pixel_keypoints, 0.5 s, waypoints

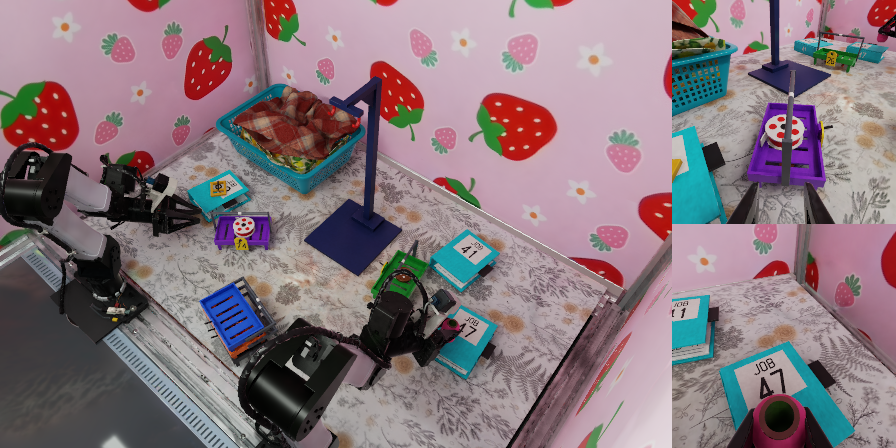R 220 204 1037, 84 -6 53, 43 67 -61, 29. L -336 -20 1259, 98 9 19, 6 75 -66, 30. Camera 1025, -1 -65 -76

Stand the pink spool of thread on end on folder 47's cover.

R566668496610636490621662494 L307480500358497502361478498
